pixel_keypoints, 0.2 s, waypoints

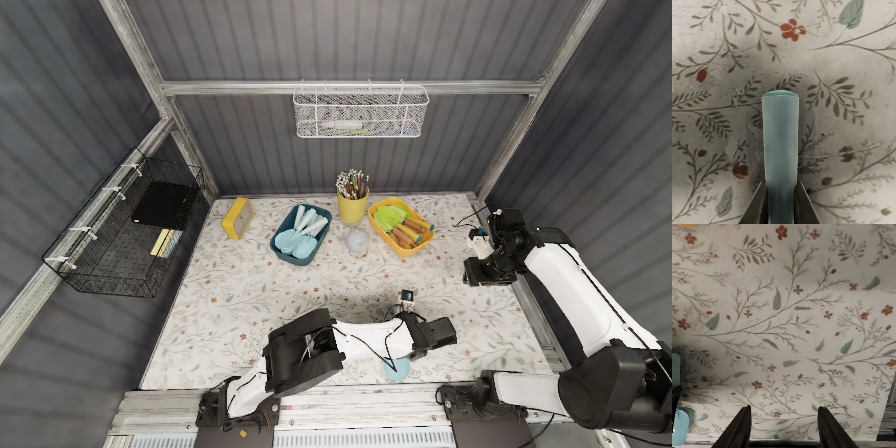R 382 152 699, 0 49 87, 100 -2 1, 50. L 182 311 749, 8 22 97, 98 15 -11, 19. Camera 799, -1 -63 -78

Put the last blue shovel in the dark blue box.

R662560500627583500650582500 L573663441568651452561648449
